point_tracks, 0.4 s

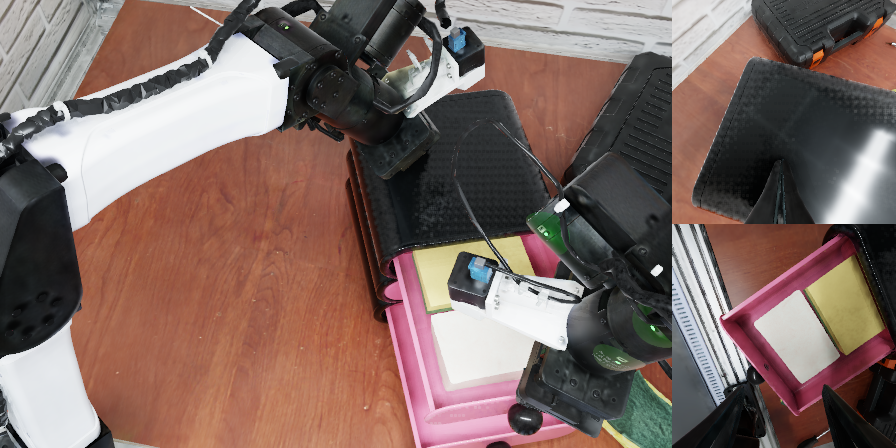R 176 113 578, -19 36 91, 41 -82 41, 71. L 89 -85 724, 55 19 81, 44 76 -48, 0. Camera 766, 1 -54 -84
0: (625.3, 325.9, 0.469)
1: (527.5, 407.1, 0.560)
2: (558.2, 310.3, 0.597)
10: (361.0, 106.6, 0.627)
11: (424.4, 151.0, 0.719)
12: (415.1, 137.7, 0.729)

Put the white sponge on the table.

0: (600.5, 277.0, 0.488)
1: (535.4, 387.9, 0.570)
2: (521.2, 276.4, 0.616)
10: (360.7, 112.6, 0.634)
11: (420.4, 159.0, 0.728)
12: (411.1, 146.0, 0.737)
